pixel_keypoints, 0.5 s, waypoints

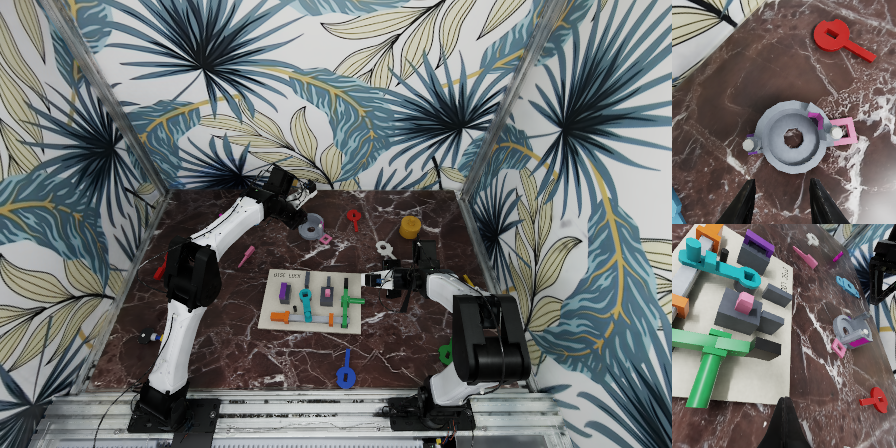R 90 152 900, -80 7 60, 0 -99 10, 0. L -115 -23 1019, 34 16 93, 70 62 -36, 38. Camera 890, 1 -62 -79

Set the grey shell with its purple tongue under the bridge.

R571582501531585501531574501 L441471516469487511455471515
